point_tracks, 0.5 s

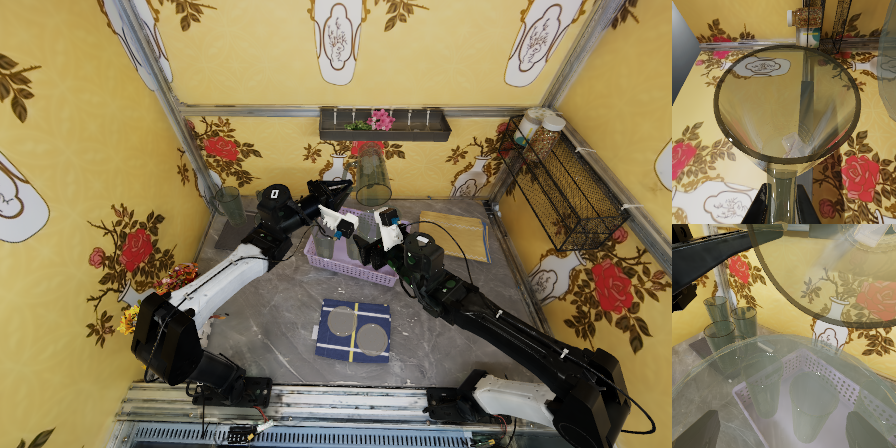R 87 21 725, -52 -51 69, 85 -41 33, 80. L 28 -90 692, 83 -50 25, 9 56 82, 13. Camera 883, -1 -63 -78
0: (402.1, 260.6, 0.643)
1: (353.8, 240.8, 0.709)
2: (385.8, 224.0, 0.742)
10: (305.1, 210.9, 0.661)
11: (347.9, 191.1, 0.705)
12: (347.1, 181.9, 0.678)

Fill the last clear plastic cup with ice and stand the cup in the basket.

0: (402.1, 260.6, 0.643)
1: (353.9, 240.7, 0.709)
2: (385.7, 224.1, 0.742)
10: (303.3, 216.3, 0.658)
11: (346.1, 190.8, 0.686)
12: (345.7, 186.5, 0.668)
